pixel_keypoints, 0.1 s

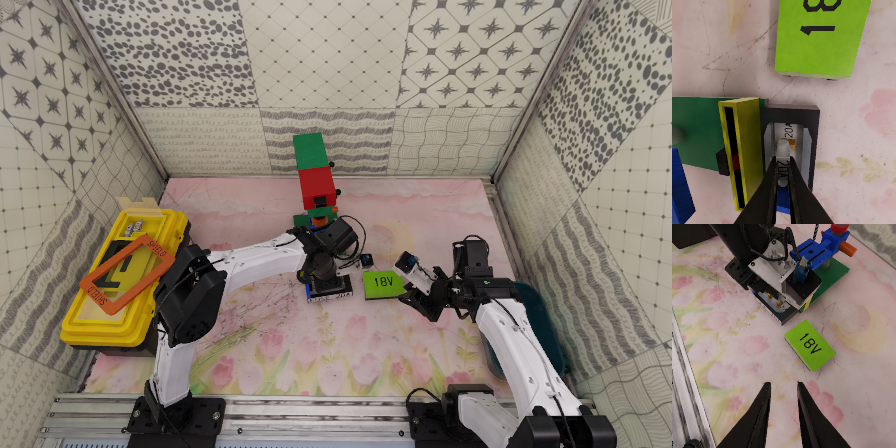R 162 159 793, -56 16 81, 54 -67 51, 28. L -11 142 916, 17 37 91, 18 90 -40, 11. Camera 883, 0 -60 -80

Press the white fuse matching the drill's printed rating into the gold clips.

R613604500566614502573594498 L484565507492588509491577505
